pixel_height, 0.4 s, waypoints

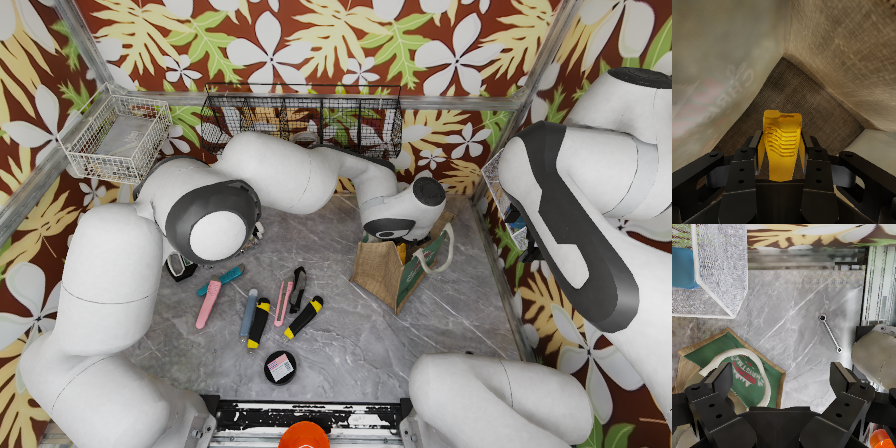R 356 506 378, 2 100 4, -1 4 -100, 85. L 197 777 555, 2 96 28, 100 -2 1, 31. Camera 887, 0 77 63, 100 -1 0

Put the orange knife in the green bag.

R517239381 L402246106500500500511
